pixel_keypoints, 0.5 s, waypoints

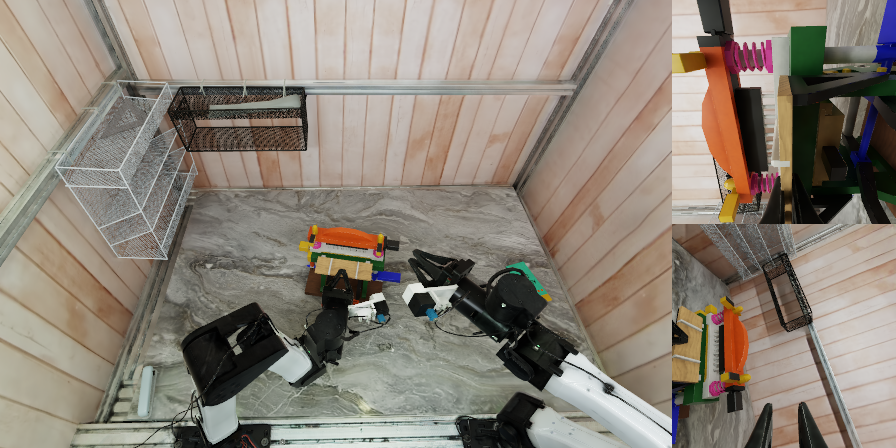R 155 67 687, -68 -56 48, 28 -80 -53, 19. L 16 122 857, 17 -76 63, -1 64 77, 6. Camera 887, 0 -63 -78

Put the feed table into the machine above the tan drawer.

R634614500575565502585539498 L498647505506581502507575508
